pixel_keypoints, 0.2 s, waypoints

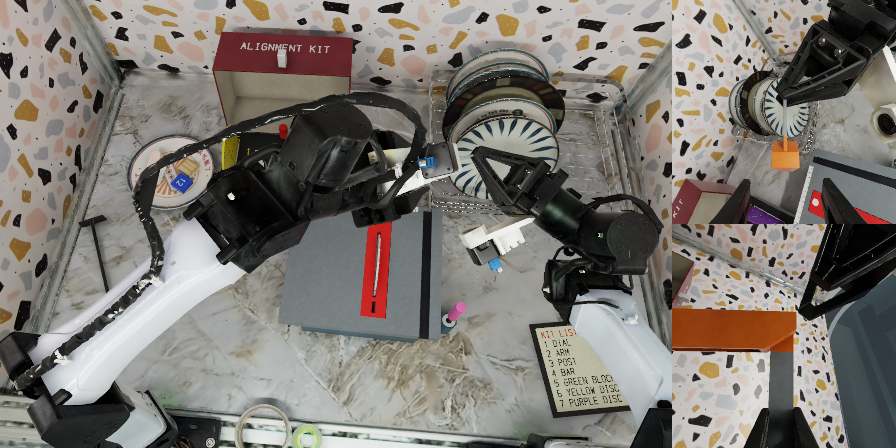R 189 -86 629, -81 -59 -2, 0 3 -100, 16. L 96 -67 601, 75 -21 63, 25 97 3, 48. Camera 887, 1 -43 -90

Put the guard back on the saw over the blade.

R719482500643402488647399513 L523437539597452535584376534
